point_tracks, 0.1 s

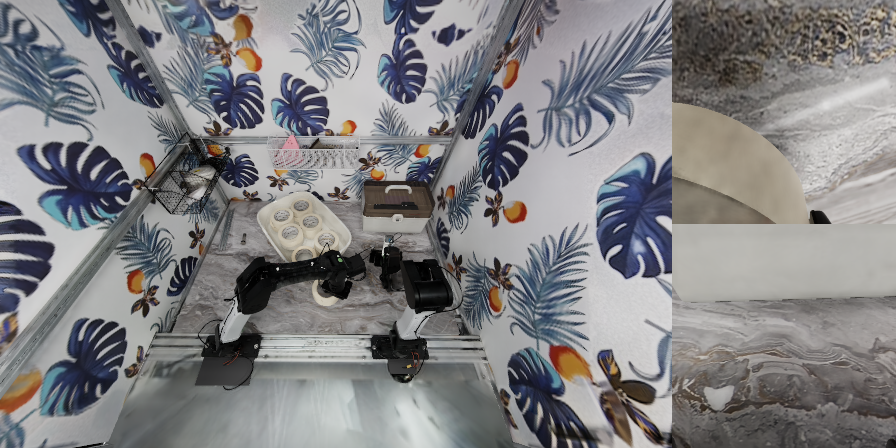R 224 124 996, 7 -38 92, 100 6 -5, 93. L 5 280 855, 2 64 77, 92 29 -27, 23. Camera 891, 0 -64 -77
0: (388.1, 265.0, 0.885)
1: (371.8, 249.9, 0.999)
2: (396.5, 251.5, 0.993)
10: (336.8, 281.2, 0.762)
11: (342.4, 296.4, 0.849)
12: (332.4, 292.2, 0.860)

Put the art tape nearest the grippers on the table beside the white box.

0: (388.1, 265.0, 0.885)
1: (371.8, 249.8, 0.999)
2: (396.5, 251.5, 0.993)
10: (337.8, 283.1, 0.783)
11: (339.7, 296.6, 0.873)
12: (335.2, 294.7, 0.878)
